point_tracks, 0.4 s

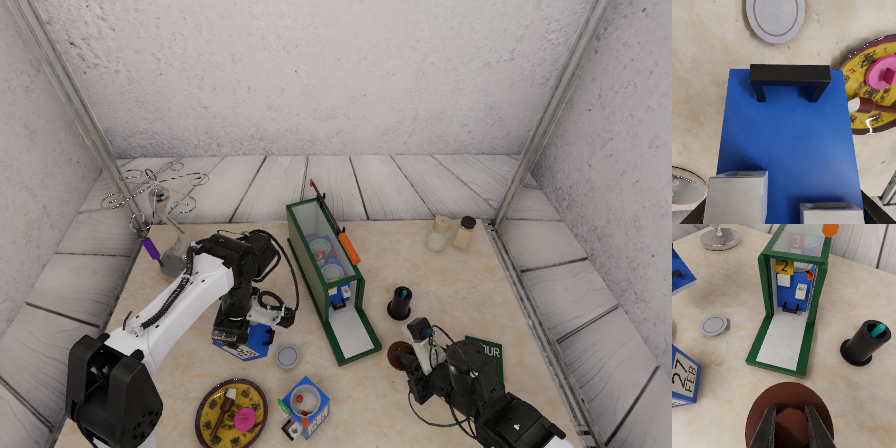R 137 259 716, -51 -15 85, 81 -40 42, 20. L -210 221 766, -18 68 71, -7 71 -70, 71. Camera 863, 2 -69 -72
0: (451.8, 385.6, 0.615)
1: (397.2, 359.5, 0.708)
2: (412.0, 348.3, 0.725)
10: (236.5, 297.6, 0.681)
11: (231.8, 347.8, 0.735)
12: (243.0, 309.0, 0.798)

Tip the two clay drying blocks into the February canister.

0: (419.7, 408.1, 0.582)
1: (356.6, 397.9, 0.650)
2: (360.9, 387.6, 0.662)
10: (235.5, 306.7, 0.741)
11: (199.5, 333.5, 0.785)
12: (205.3, 312.7, 0.817)
